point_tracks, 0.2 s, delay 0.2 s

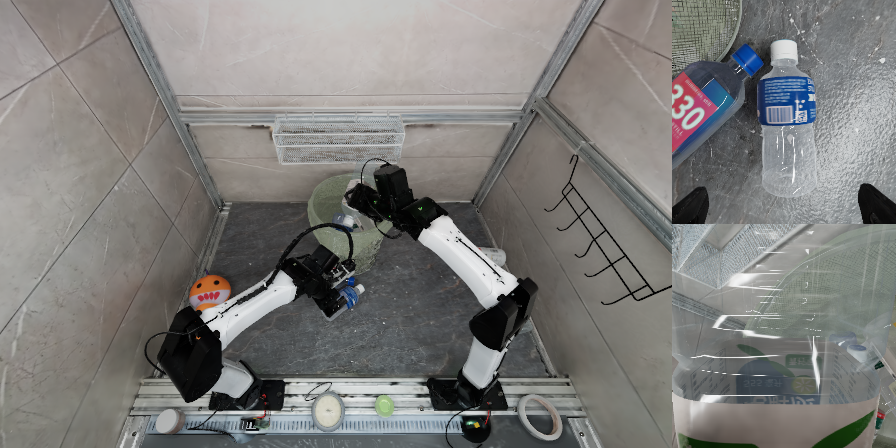R 58 -70 786, -49 -22 85, 76 37 53, 60. L -14 213 824, 33 40 85, 57 63 -52, 90. Camera 902, 0 -64 -77
0: (381.9, 206.7, 0.685)
1: (345.7, 193.9, 0.765)
2: (365.6, 205.5, 0.807)
10: (315.7, 285.8, 0.722)
11: (341.8, 308.5, 0.796)
12: (321.4, 280.6, 0.853)

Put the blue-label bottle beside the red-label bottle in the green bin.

0: (380.9, 202.6, 0.686)
1: (347.4, 189.9, 0.768)
2: (360.9, 197.8, 0.800)
10: (317.5, 286.1, 0.724)
11: (343.4, 309.1, 0.797)
12: (323.1, 280.9, 0.856)
